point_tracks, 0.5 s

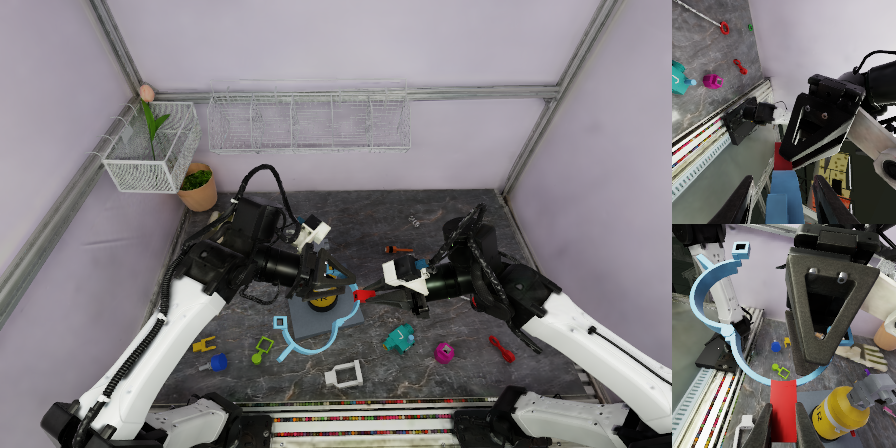R 63 124 584, -95 23 21, -10 -87 48, 18. L 12 104 584, 93 29 25, 37 -50 -79, 41. Camera 878, 0 -63 -77
0: (441.5, 281.5, 0.559)
1: (373.7, 305.4, 0.575)
2: (370.3, 284.4, 0.593)
10: (276.5, 266.0, 0.554)
11: (349.8, 276.9, 0.560)
12: (336.5, 289.4, 0.608)

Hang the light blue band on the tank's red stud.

0: (441.5, 281.4, 0.559)
1: (372.9, 300.3, 0.579)
2: (371.1, 289.1, 0.589)
10: (282.7, 267.3, 0.555)
11: (355.5, 276.0, 0.566)
12: (341.7, 287.6, 0.613)
